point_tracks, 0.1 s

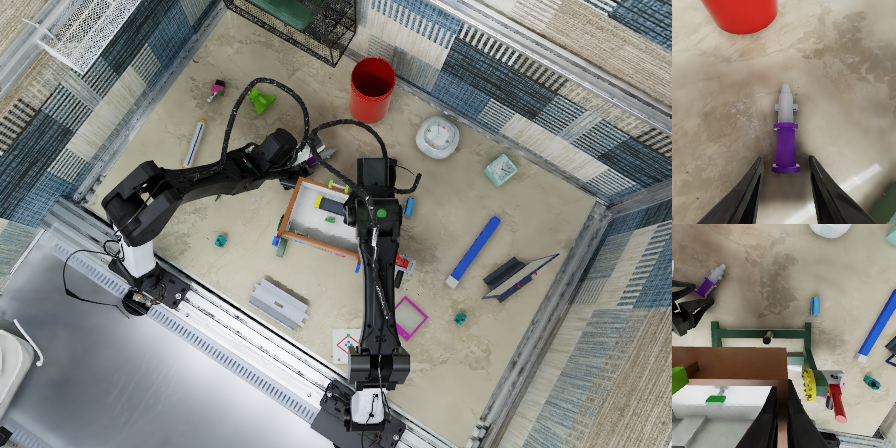R 77 -19 1012, 7 -2 100, 95 29 -6, 9. L -79 -151 1217, 52 -15 84, 50 85 -16, 46. Camera 1189, 0 -18 -98
0: (372.7, 215.2, 0.892)
1: (366.0, 212.9, 1.013)
2: (379.1, 217.0, 1.011)
10: (275.2, 166.7, 1.116)
11: (311.2, 175.2, 1.212)
12: (298.3, 153.6, 1.222)

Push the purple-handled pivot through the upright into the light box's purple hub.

0: (372.7, 215.2, 0.892)
1: (368.0, 213.6, 1.012)
2: (377.1, 216.3, 1.011)
10: (275.2, 166.7, 1.116)
11: (310.7, 174.4, 1.213)
12: (298.8, 154.4, 1.222)
